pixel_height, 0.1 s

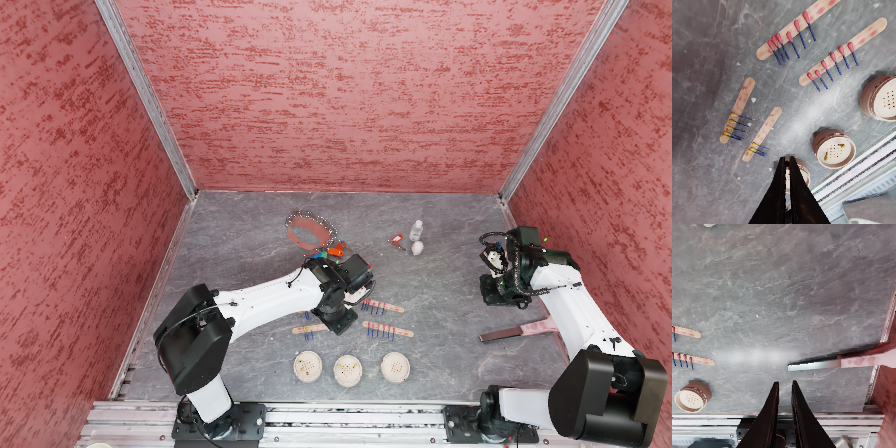R 394 746 377, 0 98 21, 100 0 -1, 13. L 13 784 331, 11 99 10, 67 -1 -74, 4. Camera 882, 1 77 63, 100 -1 0

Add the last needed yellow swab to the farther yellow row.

R489298136500500500501 L332310102494471508496
